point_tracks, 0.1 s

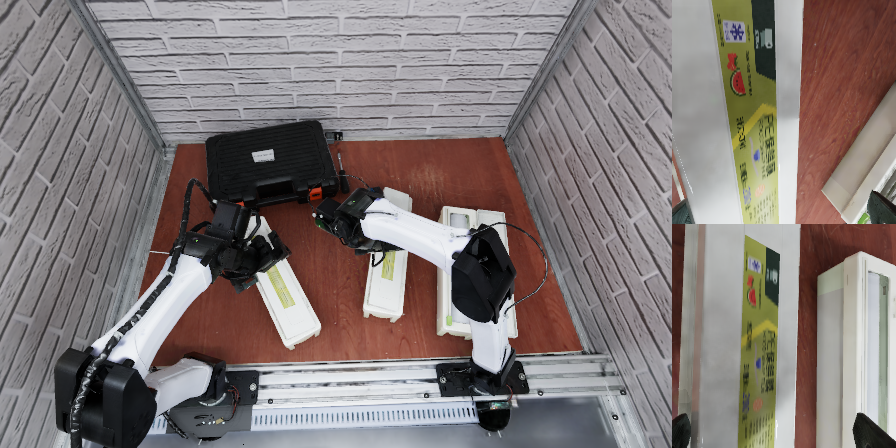R 134 38 854, 50 10 86, 86 -14 -49, 97. L -151 95 814, 38 22 90, 77 -61 -18, 97. Camera 878, 1 -51 -86
0: (370.4, 236.3, 0.751)
1: (369.2, 242.5, 0.882)
2: (414.1, 236.6, 0.826)
10: (238.6, 258.3, 0.706)
11: (289.9, 249.8, 0.804)
12: (252.9, 279.6, 0.825)

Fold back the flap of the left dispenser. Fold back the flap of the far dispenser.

0: (390.6, 232.7, 0.718)
1: (386.8, 238.2, 0.850)
2: (434.9, 231.7, 0.791)
10: (250.5, 244.9, 0.688)
11: (301.9, 236.9, 0.784)
12: (263.9, 267.6, 0.807)
